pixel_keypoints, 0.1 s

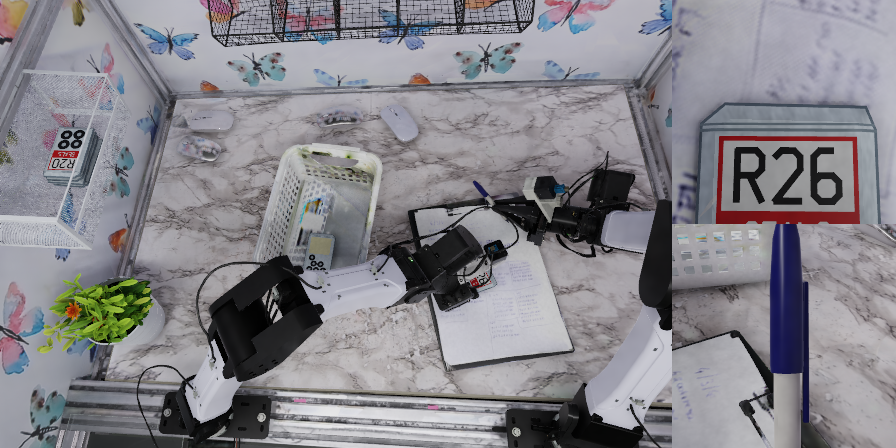R 320 -33 853, -87 -22 44, 39 -86 33, 7. L 246 109 841, 62 16 77, 32 85 -43, 57. Camera 854, -11 -41 -90

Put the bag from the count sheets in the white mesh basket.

R733490482663481497665469495 L598578495633608500618561494
